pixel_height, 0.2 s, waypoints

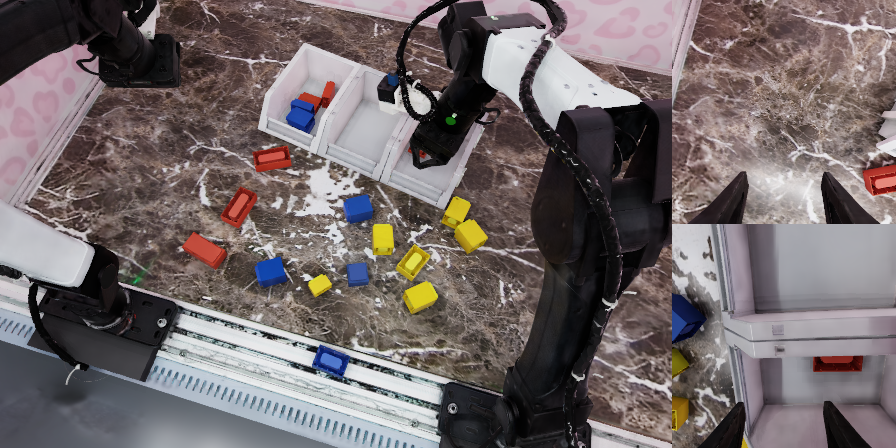R 152 629 438, -19 98 6, 49 5 87, 56. L -276 563 524, -1 92 40, 100 0 2, 52. Camera 714, 0 90 43, 100 -1 0

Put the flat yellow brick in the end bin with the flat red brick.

R428167093501506493499 L159080151500500500499
